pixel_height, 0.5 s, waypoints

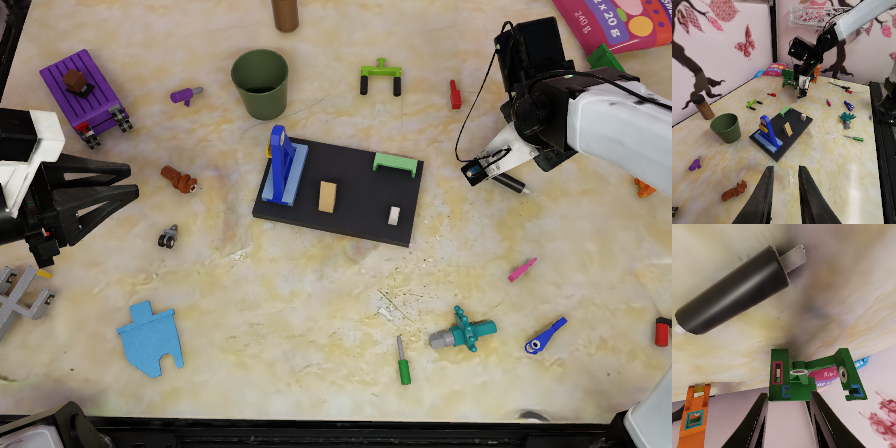R 286 648 430, 37 81 46, -53 -22 82, 40. L -216 475 255, 86 28 43, 45 0 -89, 22. Camera 712, -1 91 41, 100 1 0

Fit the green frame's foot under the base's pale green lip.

R549135044498501501500 L118184237500500500499
